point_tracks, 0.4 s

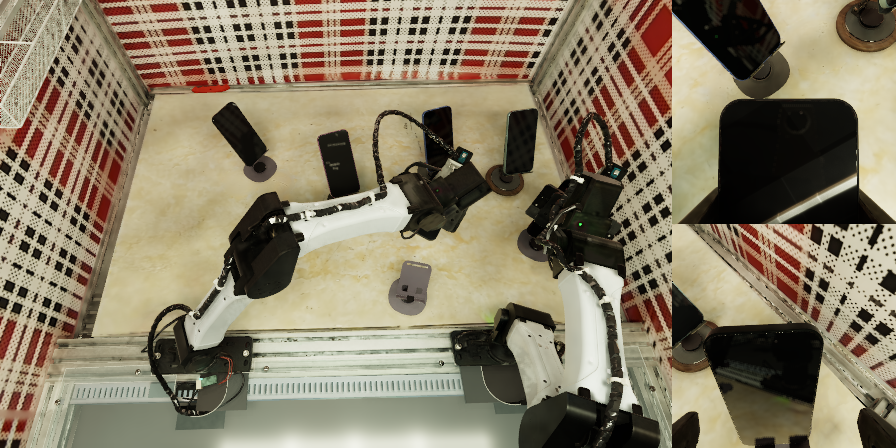R 461 -24 755, 51 -25 82, 77 56 -31, 94. L 213 -51 817, 30 -17 94, 85 49 -18, 72. Camera 829, -2 -47 -88
0: (571.1, 227.5, 0.656)
1: (544.8, 196.0, 0.773)
2: (600.8, 228.0, 0.737)
10: (433.6, 207.4, 0.704)
11: (456.9, 210.4, 0.809)
12: (417.7, 189.7, 0.825)

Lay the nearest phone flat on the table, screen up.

0: (570.9, 227.5, 0.657)
1: (544.6, 196.0, 0.773)
2: (600.6, 228.0, 0.737)
10: (429.6, 208.2, 0.785)
11: (444.8, 222.5, 0.888)
12: (427.1, 209.3, 0.906)
